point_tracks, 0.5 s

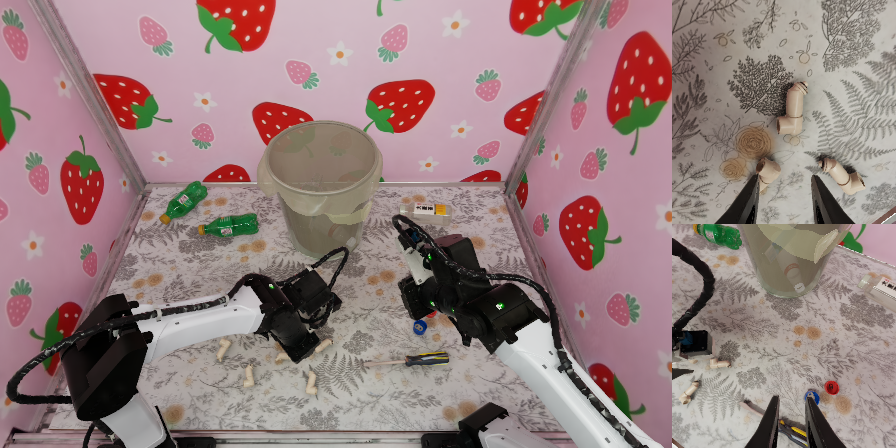R 139 115 747, -31 -1 95, 88 -37 29, 22. L -71 263 843, 16 55 82, 63 58 -51, 39. Camera 875, -1 -64 -76
0: (444.4, 295.4, 0.633)
1: (399.0, 288.6, 0.741)
2: (417.3, 279.4, 0.753)
10: (288.6, 327.0, 0.744)
11: (311.1, 355.7, 0.827)
12: (295.2, 335.5, 0.858)

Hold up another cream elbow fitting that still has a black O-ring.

0: (443.8, 292.9, 0.630)
1: (398.1, 286.7, 0.738)
2: (416.2, 277.5, 0.750)
10: (291.8, 324.5, 0.743)
11: (316.2, 351.8, 0.828)
12: (299.9, 331.4, 0.858)
